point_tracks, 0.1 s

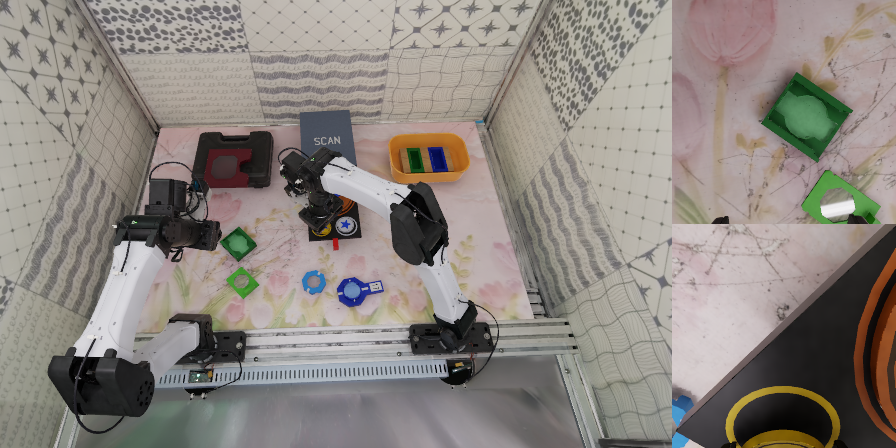R -36 3 963, 0 50 87, 65 -66 38, 40. L -310 21 864, 7 3 100, 99 14 -8, 55. Camera 941, 0 -49 -87
0: (320.8, 200.1, 0.859)
1: (315.1, 232.5, 0.952)
2: (329.9, 217.7, 0.974)
10: (181.5, 232.5, 0.744)
11: (221.7, 235.3, 0.861)
12: (191.4, 230.7, 0.867)

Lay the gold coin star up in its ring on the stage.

0: (319.4, 201.7, 0.866)
1: (314.3, 232.9, 0.960)
2: (327.8, 219.6, 0.980)
10: (181.5, 232.5, 0.744)
11: (221.8, 235.3, 0.861)
12: (191.4, 230.7, 0.867)
